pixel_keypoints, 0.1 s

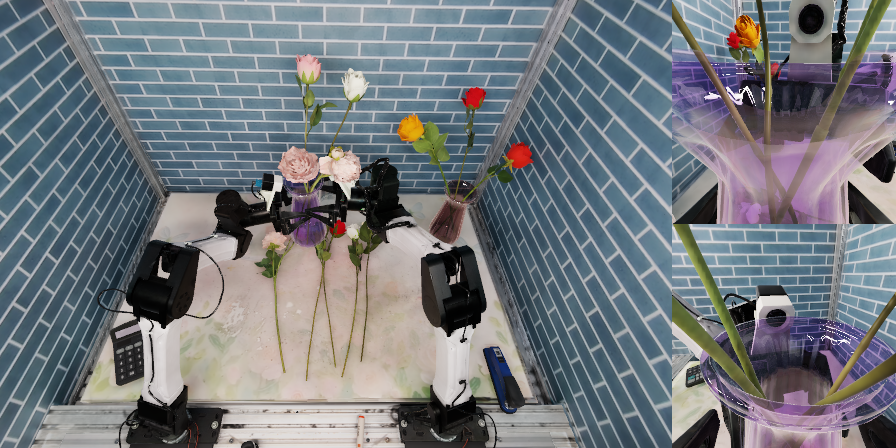R -58 -67 840, -100 -7 5, 8 -76 64, 92. L -79 -51 868, 98 -19 2, 16 74 -65, 78. Camera 900, 2 -64 -77

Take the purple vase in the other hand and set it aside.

R519464500469483501476436500 L424484498471483514468460483
